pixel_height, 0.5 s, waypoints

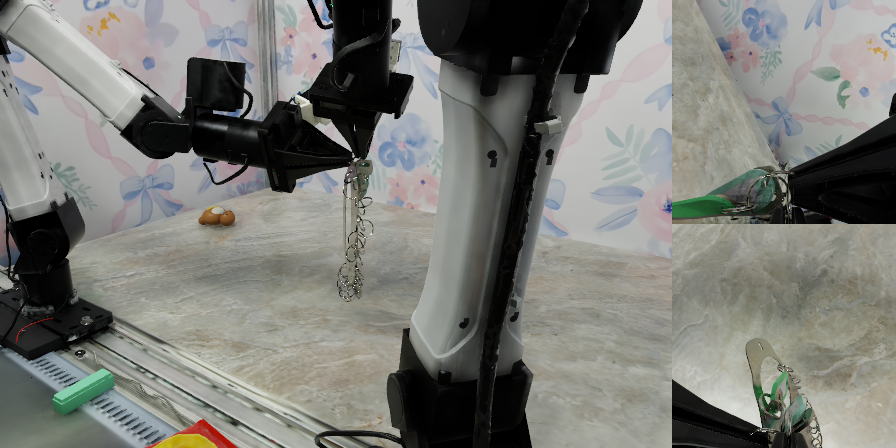R 30 117 649, 3 87 50, 94 14 -31, 2. L 4 132 659, 94 10 -34, -9 -87 -49, 2. Camera 361, 0 31 95, 100 1 0

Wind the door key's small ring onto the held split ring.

R361146245501500501498 L340160226500501503498
